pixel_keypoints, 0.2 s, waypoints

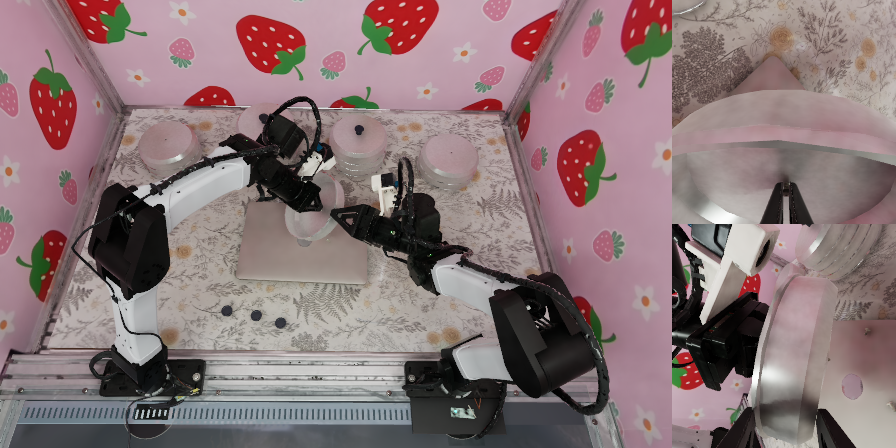R 10 -15 851, -85 -29 44, 39 21 90, 42. L -43 -40 905, 54 37 75, 62 43 -66, 6. Camera 891, 2 -50 -87

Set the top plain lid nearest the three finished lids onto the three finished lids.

R557515499500485506508492490 L449438506485477507480472503
